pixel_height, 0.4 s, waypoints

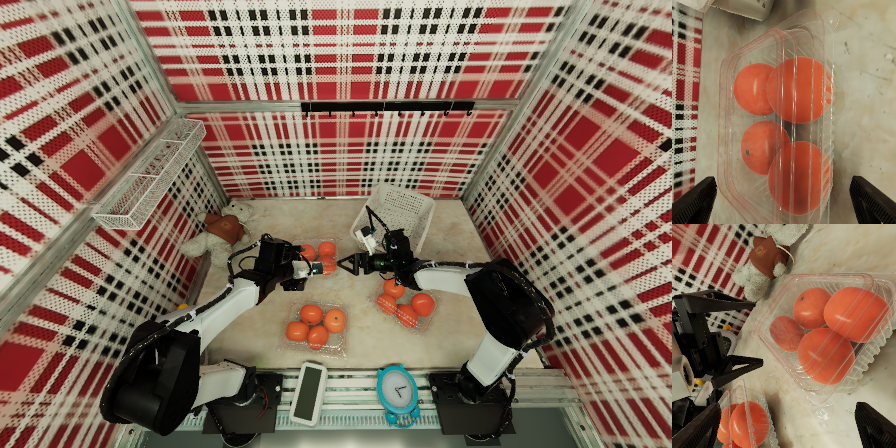R 34 673 389, -90 36 23, 43 73 54, 94. L -115 686 386, 40 71 58, 8 61 -79, 94. Camera 796, 0 77 64, 100 0 0

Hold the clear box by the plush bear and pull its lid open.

R346262125501501501500 L302259109499505500500
